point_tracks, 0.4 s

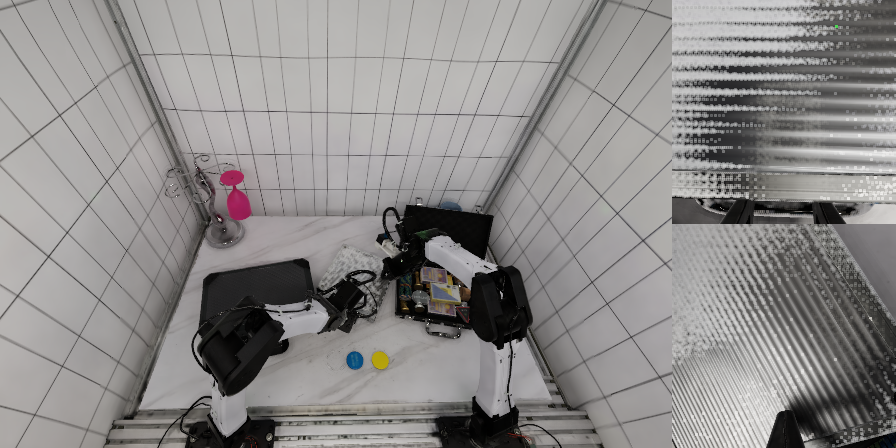R 157 170 937, -45 54 71, 80 -12 59, 0. L 16 285 903, 14 27 95, 90 35 -24, 36. Camera 877, 2 -68 -73
0: (407.0, 259.5, 0.852)
1: (382.0, 276.8, 0.931)
2: (386.3, 275.4, 0.943)
10: (335.5, 315.7, 0.789)
11: (349.1, 318.2, 0.897)
12: (333.0, 310.6, 0.910)

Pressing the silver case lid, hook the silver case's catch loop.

0: (406.6, 265.0, 0.864)
1: (384.1, 284.6, 0.940)
2: (388.4, 283.3, 0.952)
10: (330.7, 323.2, 0.781)
11: (349.1, 316.9, 0.890)
12: (332.6, 309.3, 0.905)
